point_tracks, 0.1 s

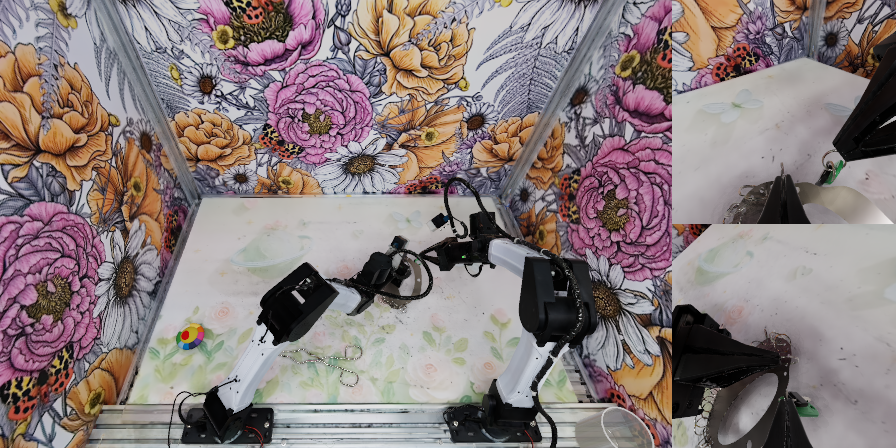R 258 91 964, -73 12 67, 61 -31 73, 1. L 201 97 988, 64 -39 66, 75 49 -44, 2. Camera 886, 0 -65 -76
0: (464.9, 252.5, 0.884)
1: (422.6, 256.5, 0.957)
2: (425.6, 253.8, 0.972)
10: (380.9, 276.3, 0.909)
11: (406.2, 258.4, 0.983)
12: (400.0, 254.4, 0.993)

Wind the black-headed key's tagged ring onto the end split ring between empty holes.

0: (462.1, 252.6, 0.873)
1: (420.8, 254.4, 0.954)
2: (424.2, 251.7, 0.967)
10: (380.0, 274.5, 0.907)
11: (407.3, 256.3, 0.974)
12: (401.8, 252.4, 0.983)
